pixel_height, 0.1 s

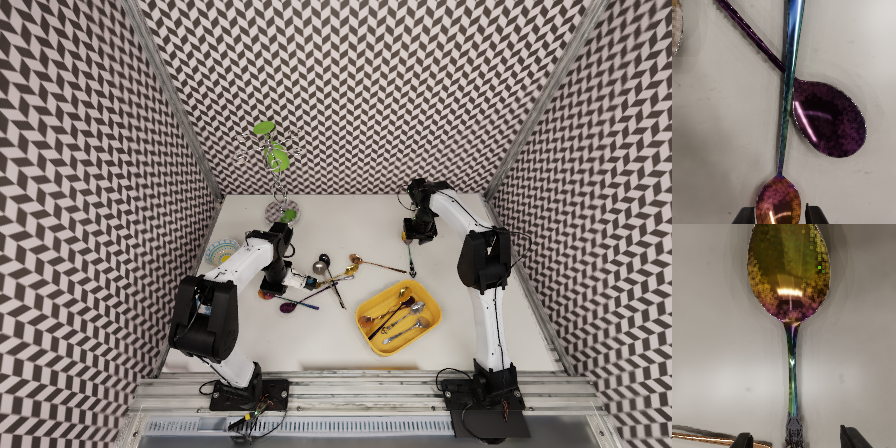R 264 801 570, -4 100 0, 100 4 -4, 42. L -175 796 392, -2 100 0, -19 0 -98, 23. Camera 871, -1 78 63, 100 1 0

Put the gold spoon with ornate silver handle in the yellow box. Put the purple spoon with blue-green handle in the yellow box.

R414242070500500500501 L276290069502509498501
